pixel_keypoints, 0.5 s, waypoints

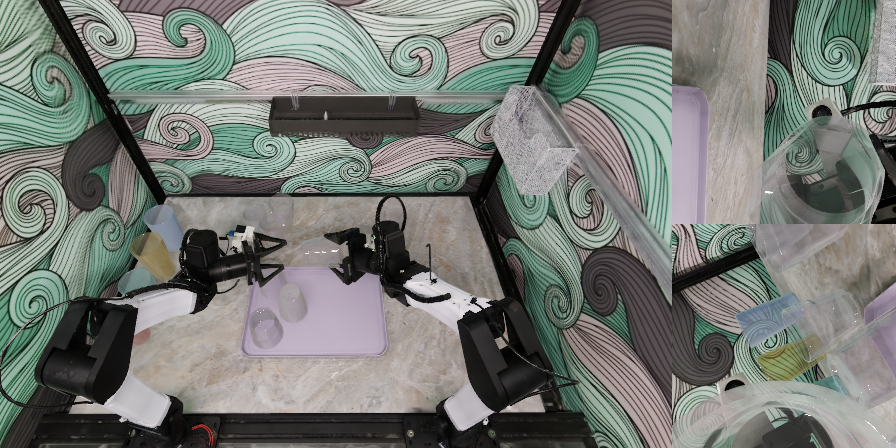R -13 68 852, -79 -14 60, 11 92 37, 81. L -139 80 846, 90 -18 39, 17 -68 -71, 96. Camera 877, -1 -65 -76

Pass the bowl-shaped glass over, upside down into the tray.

R532555478491509471490556471 L411560498456515457462555482
